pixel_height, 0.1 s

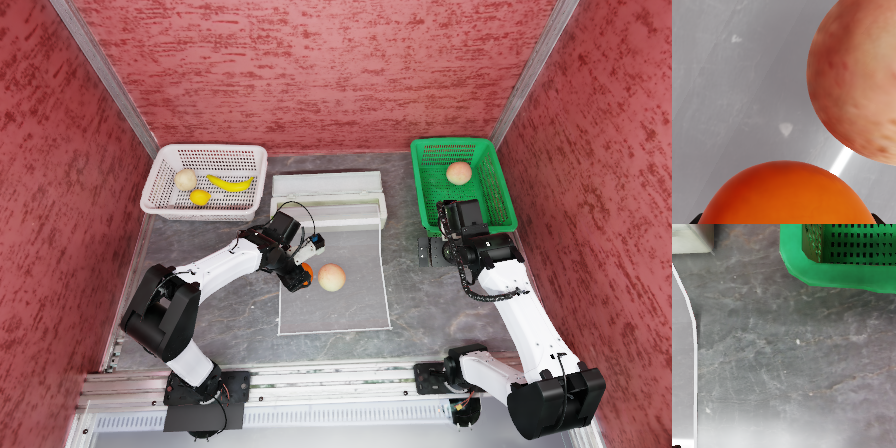R 259 766 389, -2 89 46, 100 -1 6, 90. L -95 894 382, 36 93 10, 54 -11 -83, 62. Camera 948, 0 85 52, 100 0 0

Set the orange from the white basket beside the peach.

R441251182500500500501 L301279037496501500497
